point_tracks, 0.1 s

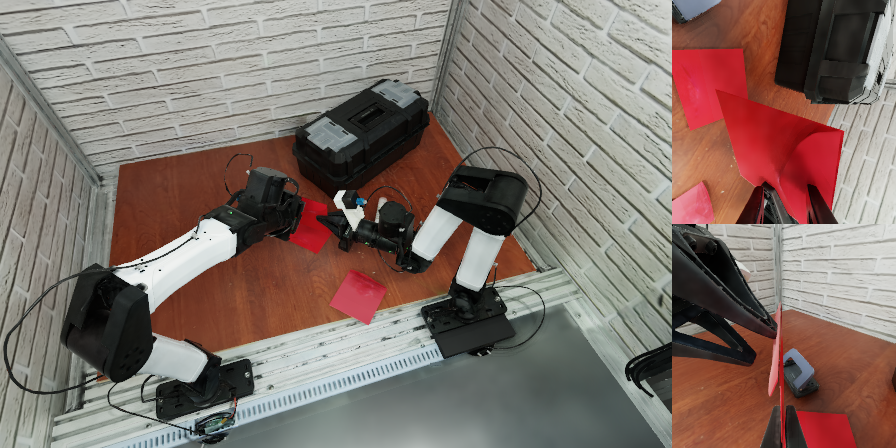R -32 -14 908, -92 -30 27, 40 -73 55, 2. L -86 -34 876, 36 -17 92, 30 -91 -28, 26. Camera 877, 0 -60 -80
0: (369.7, 233.5, 0.876)
1: (320.9, 221.4, 0.902)
2: (324.7, 214.9, 0.914)
10: (272.1, 216.9, 0.766)
11: (301.6, 199.9, 0.870)
12: (296.2, 218.3, 0.883)

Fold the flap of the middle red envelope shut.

0: (370.2, 233.8, 0.874)
1: (320.6, 222.8, 0.896)
2: (323.8, 216.6, 0.908)
10: (272.4, 217.5, 0.766)
11: (301.8, 201.0, 0.870)
12: (296.3, 219.6, 0.883)
